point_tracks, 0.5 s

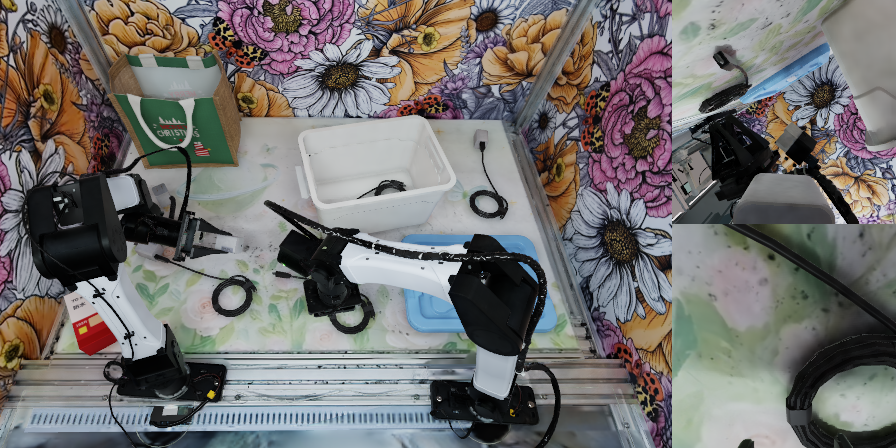R -11 174 836, -5 51 86, 98 -16 15, 34. L -236 40 842, 93 20 30, 20 -98 4, 34. Camera 844, 2 -55 -83
0: (332.9, 285.4, 0.733)
1: (318.0, 309.6, 0.832)
2: (343.1, 304.8, 0.840)
10: (163.1, 231.6, 0.805)
11: (226.5, 230.2, 0.843)
12: (221.0, 255.6, 0.840)

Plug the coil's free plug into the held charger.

0: (338.3, 271.3, 0.745)
1: (311.5, 298.9, 0.832)
2: (332.8, 287.8, 0.858)
10: (163.0, 231.7, 0.805)
11: (224.8, 238.2, 0.842)
12: (222.8, 247.6, 0.841)
